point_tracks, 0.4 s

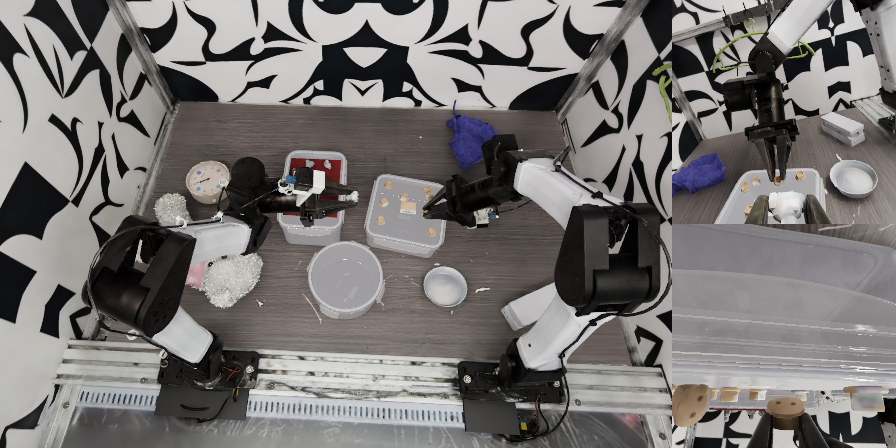R 207 -28 849, -72 28 64, -6 89 -46, 13. L 26 -50 720, 100 0 -5, -1 97 -24, 20. Camera 843, -1 -47 -88
0: (481.6, 193.8, 0.773)
1: (429.3, 205.2, 0.857)
2: (430.0, 218.0, 0.842)
10: (286.3, 198.0, 0.726)
11: (349.7, 207.8, 0.715)
12: (349.7, 187.4, 0.725)

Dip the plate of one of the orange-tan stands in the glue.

0: (480.7, 194.7, 0.777)
1: (428.9, 208.9, 0.858)
2: (429.4, 216.6, 0.849)
10: (286.3, 198.0, 0.726)
11: (349.7, 202.6, 0.717)
12: (349.7, 192.4, 0.722)
